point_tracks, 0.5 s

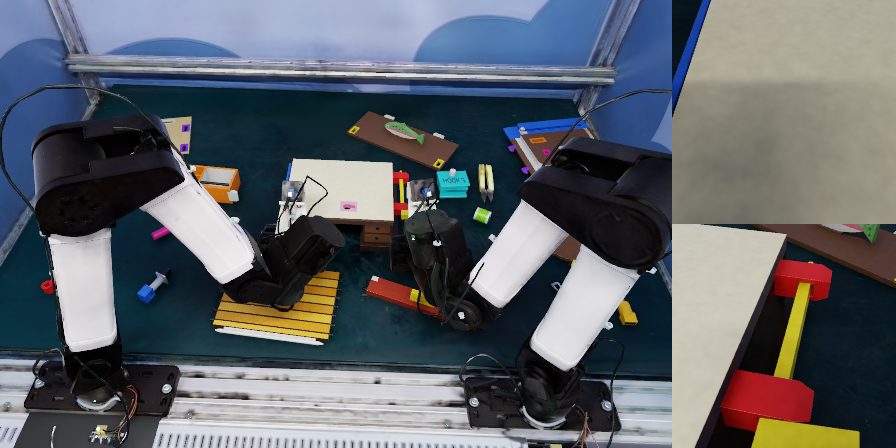R 126 4 851, -12 -44 89, 99 -12 8, 0. L -63 11 867, 5 -40 91, 100 4 -4, 50. Camera 686, 0 -68 -74
0: (430.8, 262.7, 0.744)
1: (404.4, 227.3, 0.850)
2: (415.9, 225.8, 0.851)
10: (289.8, 263.2, 0.757)
11: (319.6, 231.1, 0.865)
12: (279.3, 229.3, 0.868)

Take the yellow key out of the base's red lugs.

0: (431.7, 258.1, 0.741)
1: (401.7, 220.4, 0.843)
2: (413.2, 218.9, 0.845)
10: (291.7, 267.6, 0.752)
11: (306.4, 232.8, 0.861)
12: (290.5, 232.5, 0.861)
